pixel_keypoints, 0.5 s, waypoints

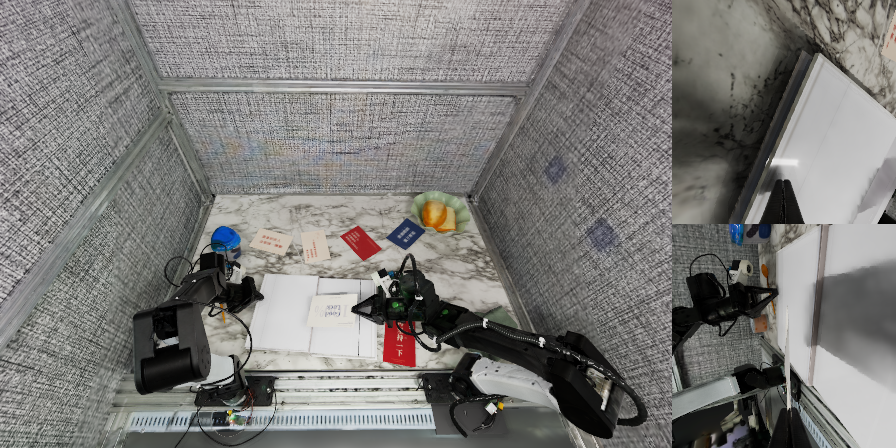R 56 234 759, -91 14 39, 39 60 69, 1. L -240 231 879, 49 31 81, 75 -62 -22, 0. Camera 868, 2 -64 -77

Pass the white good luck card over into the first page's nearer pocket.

R562639510518642509520644501 L395613520428617515423623514
